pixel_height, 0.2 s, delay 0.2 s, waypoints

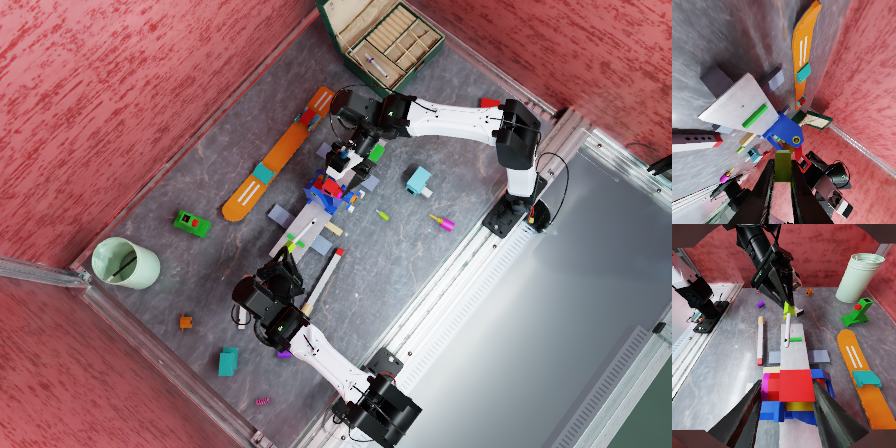R 3 1138 325, -51 49 -71, -81 2 59, 47. L -111 1174 174, 6 57 82, -48 -71 52, 14. Camera 1323, 0 98 20, 100 0 0

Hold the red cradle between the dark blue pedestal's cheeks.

R336186186500500500455 L284243141492489473486
